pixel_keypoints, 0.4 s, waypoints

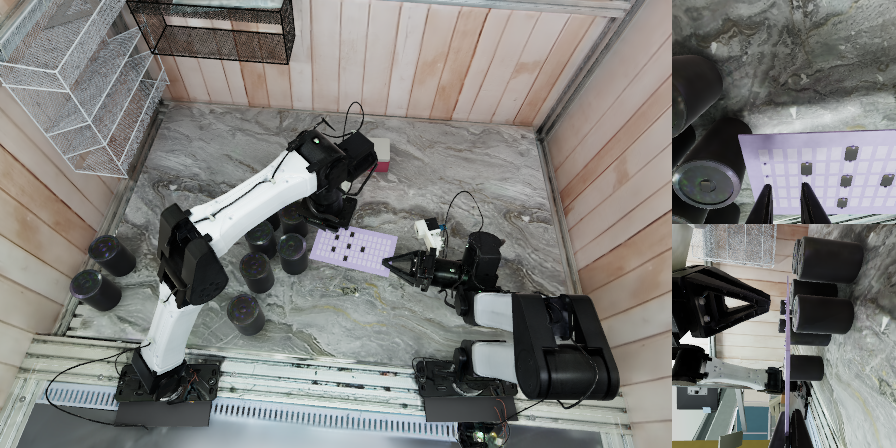R 108 80 815, -97 -17 18, 9 42 90, 1. L -12 6 824, 5 45 89, 94 27 -19, 18. Camera 871, 1 -49 -87

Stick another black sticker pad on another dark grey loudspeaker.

R611575500552556503552559497 L494473508511516507491510509
